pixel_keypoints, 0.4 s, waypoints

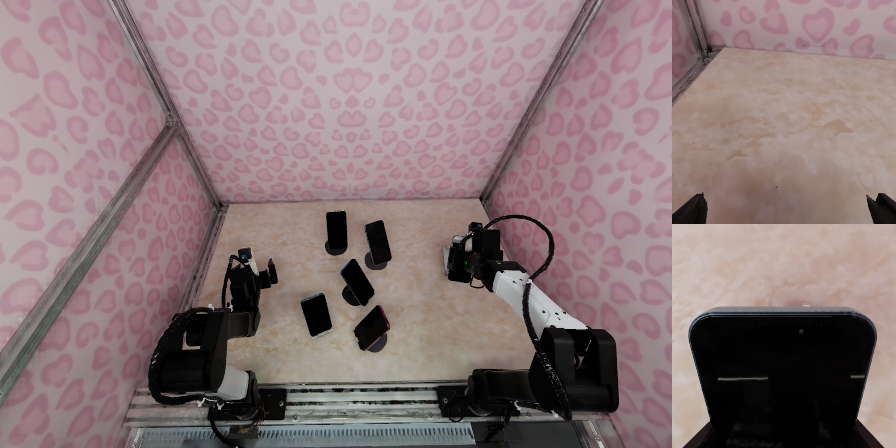R 403 109 890, 13 -2 99, 98 13 -13, 72. L -264 133 923, -12 -50 86, 99 -14 6, 91. Camera 885, -2 -64 -77

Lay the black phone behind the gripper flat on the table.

R634588485606602471634610470 L416598500
